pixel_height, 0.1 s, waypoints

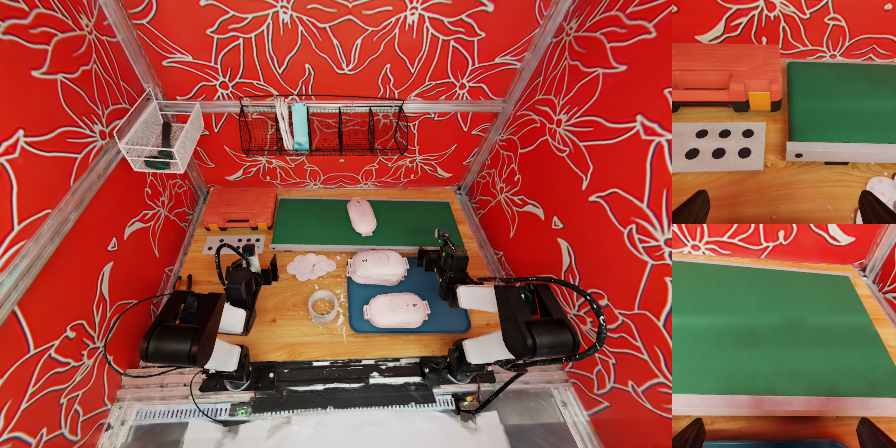R 355 773 522, 7 43 90, 99 -10 -3, 91. L -231 766 473, 1 27 96, 100 -2 -1, 91. Camera 856, 2 78 63, 100 -2 0

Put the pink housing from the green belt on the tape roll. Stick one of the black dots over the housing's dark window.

R435248092 L260258090497500500460
